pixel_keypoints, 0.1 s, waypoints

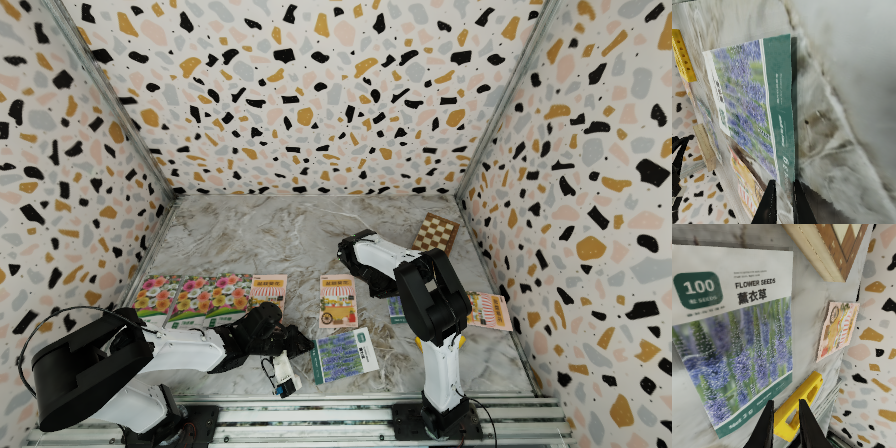R 189 191 793, 70 45 55, 71 -46 -53, 18. L -75 329 742, 74 33 59, -66 56 50, 11. Camera 797, 1 -64 -77

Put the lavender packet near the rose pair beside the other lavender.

R540577499559603502572596496 L435677510471682507476679515
